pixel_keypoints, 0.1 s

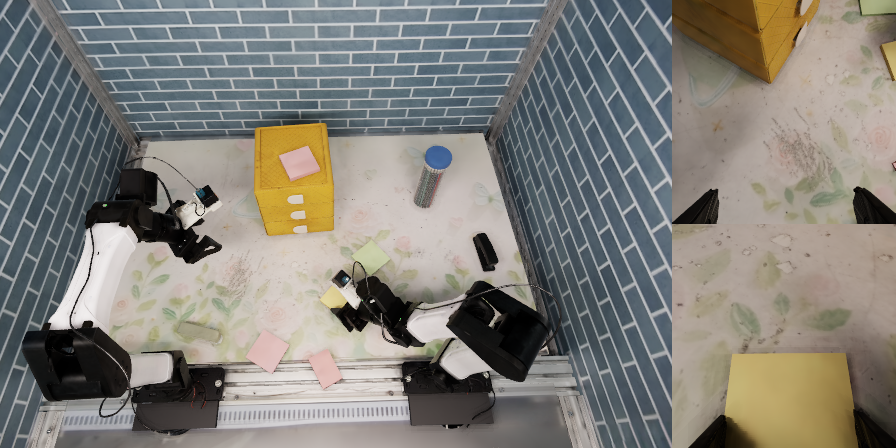R 21 194 1011, -57 -5 82, 62 -68 39, 74. L -291 24 891, 46 14 88, 59 69 -42, 84. Camera 986, 0 -50 -87

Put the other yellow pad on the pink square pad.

R540629492504626503516602487 L327506500381538501363494498
